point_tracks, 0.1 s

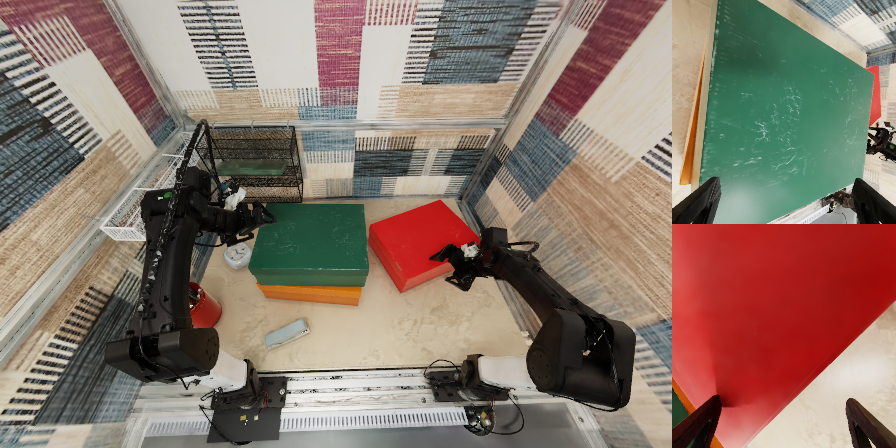R 354 150 765, -41 22 89, 61 78 8, 92. L -204 10 618, 53 15 84, 79 -44 -42, 93. Camera 796, -1 -63 -78
0: (475.0, 266.4, 0.659)
1: (431.6, 255.6, 0.760)
2: (450.7, 281.1, 0.770)
10: (218.6, 220.6, 0.518)
11: (275.0, 218.4, 0.594)
12: (247.9, 236.4, 0.642)

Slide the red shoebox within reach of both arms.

0: (476.2, 278.8, 0.648)
1: (431.9, 270.5, 0.751)
2: (453.3, 297.0, 0.749)
10: (227.1, 223.3, 0.505)
11: (281.7, 219.4, 0.590)
12: (252.5, 239.3, 0.630)
